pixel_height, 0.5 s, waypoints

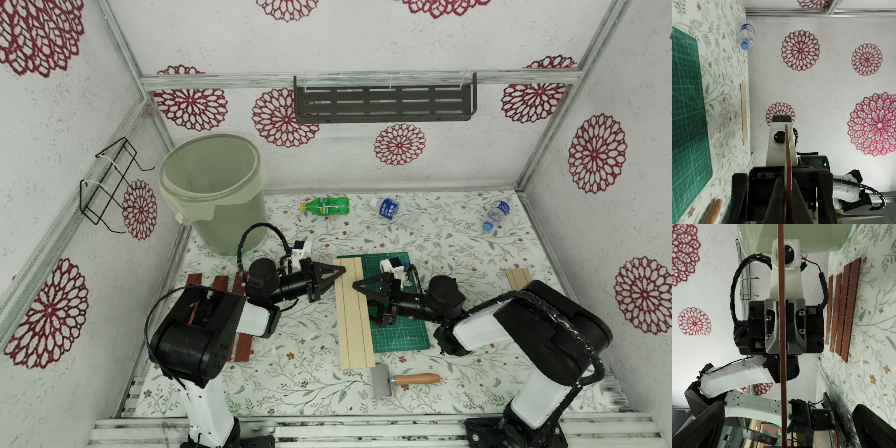R 39 708 376, -98 1 18, 1 100 -1, 93. L -3 705 442, 95 -1 32, -1 -100 -1, 2. Camera 878, -1 77 64, 100 2 0

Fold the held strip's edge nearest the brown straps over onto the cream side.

R359297170501501500501 L340272170499500500498
